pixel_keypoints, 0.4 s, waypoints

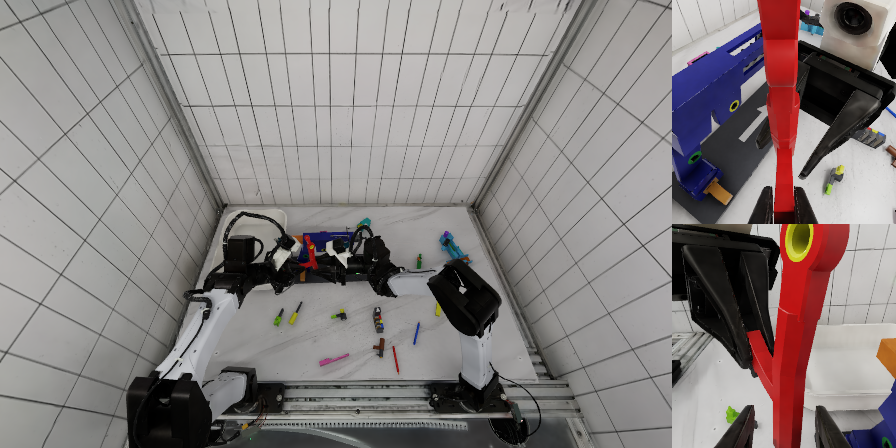R -60 126 814, -100 3 4, 0 -74 67, 36. L -104 126 778, 75 -1 67, 57 54 -62, 9. Camera 893, 0 -65 -76

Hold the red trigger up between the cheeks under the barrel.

R520561501480576498481549507 L425574498467568503463562495
